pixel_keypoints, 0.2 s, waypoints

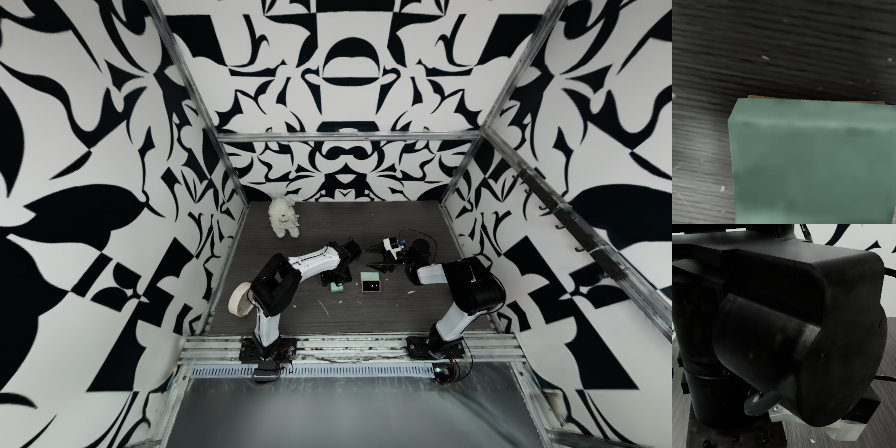R 127 128 803, -100 1 -2, -1 -78 63, 63. L -4 247 893, -6 59 80, 98 -12 17, 71. Camera 893, 1 -62 -78

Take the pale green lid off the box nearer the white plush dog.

R564549500534562505532538496 L501569511512585505489590510
